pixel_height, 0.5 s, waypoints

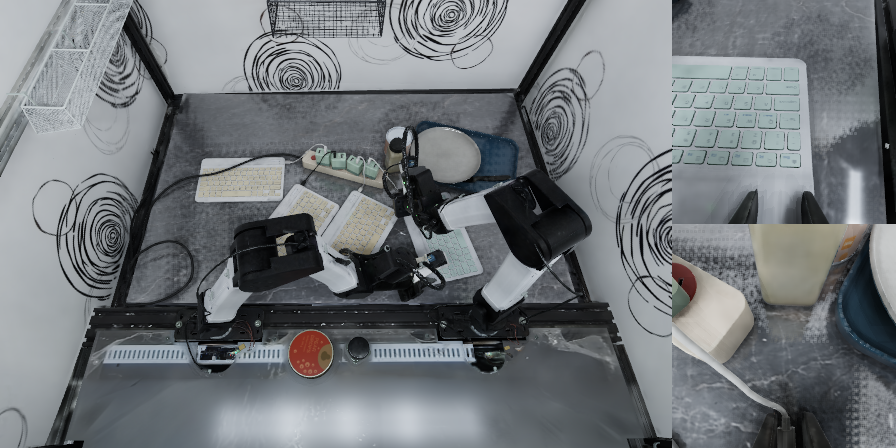R 180 839 517, -13 72 68, 98 -2 21, 18. L 220 835 283, 82 53 21, 25 1 -97, 26. Camera 854, -1 89 45, 100 1 0

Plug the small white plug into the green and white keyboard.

R408189055504500502499 L425277010499499504501
